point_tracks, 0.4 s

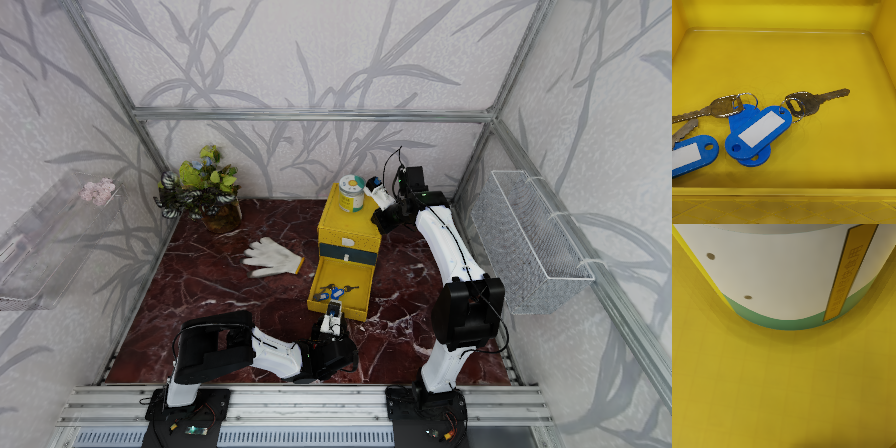R 114 -12 860, -46 13 88, 75 -47 46, 0. L -1 275 870, 20 -45 87, 98 18 -13, 36. Camera 887, 1 -64 -77
0: (401.2, 213.3, 0.755)
1: (372.3, 221.5, 0.856)
2: (376.9, 218.4, 0.865)
10: (326.6, 348.7, 0.765)
11: (344.9, 317.9, 0.866)
12: (326.6, 313.8, 0.874)

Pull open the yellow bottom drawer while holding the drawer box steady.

0: (403.3, 207.4, 0.734)
1: (372.7, 213.0, 0.835)
2: (377.5, 209.6, 0.843)
10: (326.1, 348.8, 0.765)
11: (338.6, 316.8, 0.868)
12: (332.1, 315.3, 0.871)
